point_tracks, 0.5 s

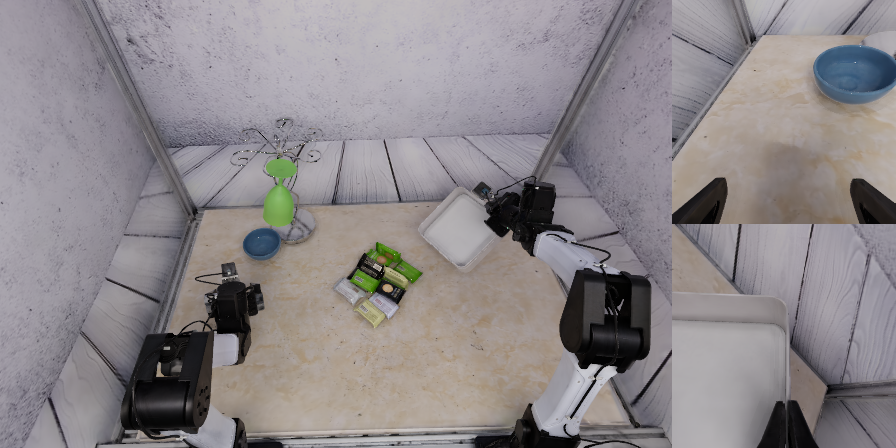R 418 -48 970, -13 -31 94, 65 -74 -15, 2. L -272 177 949, -30 -31 90, 95 -15 26, 86. Camera 898, -2 -66 -75
0: (516.5, 219.4, 0.857)
1: (486.8, 209.4, 0.972)
2: (492.5, 203.4, 0.968)
10: (235.7, 314.7, 0.841)
11: (254.0, 286.4, 0.963)
12: (213.0, 294.4, 0.936)

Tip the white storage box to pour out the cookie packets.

0: (526.1, 229.7, 0.893)
1: (492.2, 221.9, 1.007)
2: (497.9, 218.0, 1.008)
10: (235.7, 314.6, 0.841)
11: (254.0, 286.3, 0.963)
12: (213.0, 294.3, 0.935)
